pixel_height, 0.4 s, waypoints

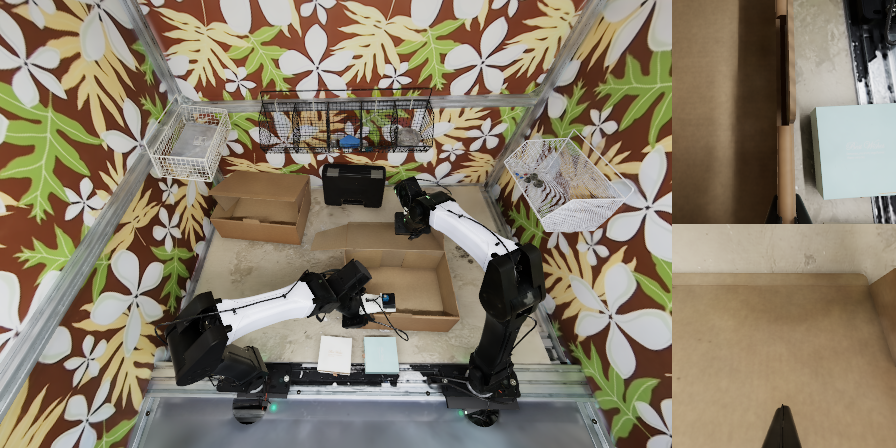R 207 738 518, 4 92 39, 100 -2 -5, 0. L 69 768 246, 57 82 -4, -5 0 -100, 9. Camera 878, -3 80 59, 100 4 0

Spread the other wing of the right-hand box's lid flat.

R427226152504499497500 L370316110500500500496
